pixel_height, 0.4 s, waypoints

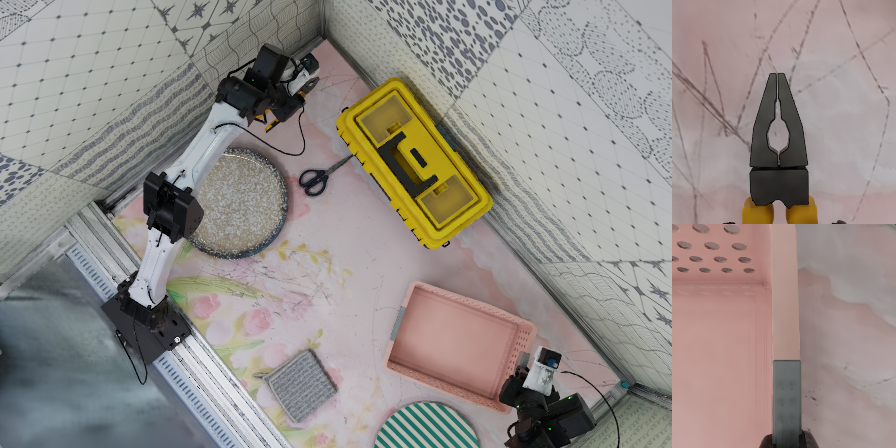R 404 1101 -236, 19 89 42, 94 -4 -34, 11. L -98 1134 386, 37 88 29, 61 0 -79, 39. Camera 1210, 0 100 8, 100 0 0

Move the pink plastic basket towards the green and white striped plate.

R516367081502489507489 L290114073487499494461
